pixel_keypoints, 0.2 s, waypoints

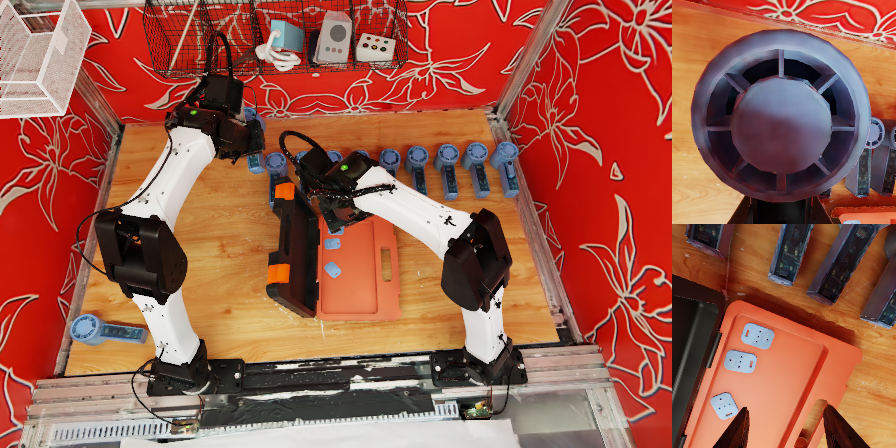R 27 -16 870, 7 22 97, 91 -42 2, 50. L -193 -183 892, 14 -6 99, 97 -20 -15, 30. Camera 888, 0 -47 -88

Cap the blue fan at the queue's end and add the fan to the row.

R505463539494499527520491528 L392379546410397545403399537
